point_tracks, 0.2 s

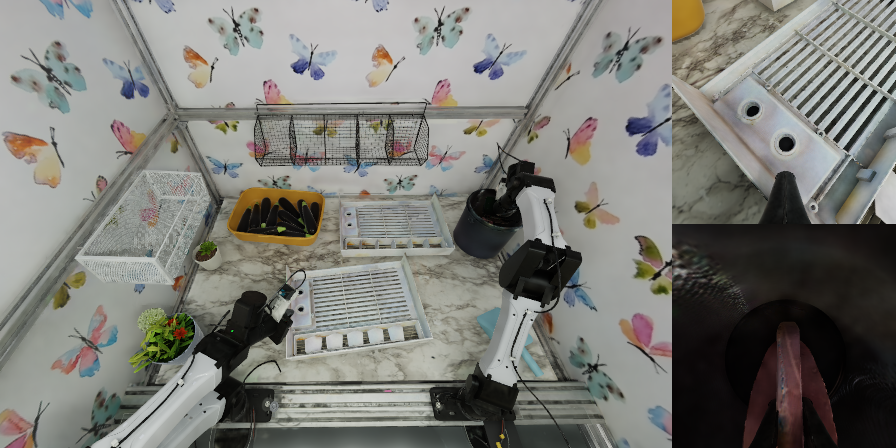R 537 -19 870, 18 33 93, 93 25 -27, 17. L -134 258 734, 46 0 89, 78 49 -40, 0. Camera 802, 0 -63 -77
0: (507.6, 204.6, 0.759)
1: (486.1, 217.3, 0.875)
2: (497.9, 219.9, 0.865)
10: (259.8, 327.8, 0.627)
11: (292.2, 315.1, 0.730)
12: (287.4, 310.8, 0.738)

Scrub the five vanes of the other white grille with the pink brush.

0: (506.4, 205.0, 0.772)
1: (486.2, 216.8, 0.887)
2: (492.4, 218.3, 0.883)
10: (259.3, 329.0, 0.628)
11: (291.1, 317.1, 0.732)
12: (286.3, 312.8, 0.740)
